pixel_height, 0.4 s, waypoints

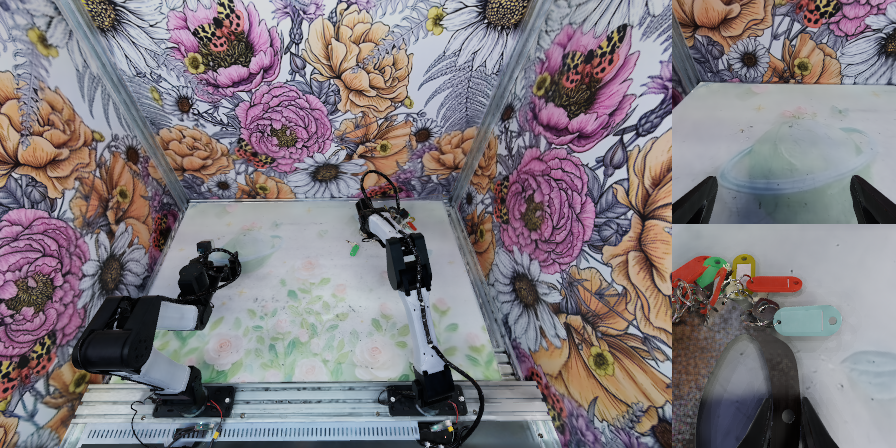R 211 872 676, 57 75 33, 48 3 -88, 20. L -378 775 527, -1 25 97, 100 -1 1, 92. Camera 885, 0 76 65, 100 0 0

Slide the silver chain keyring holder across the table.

R404259018499497503480 L221256110
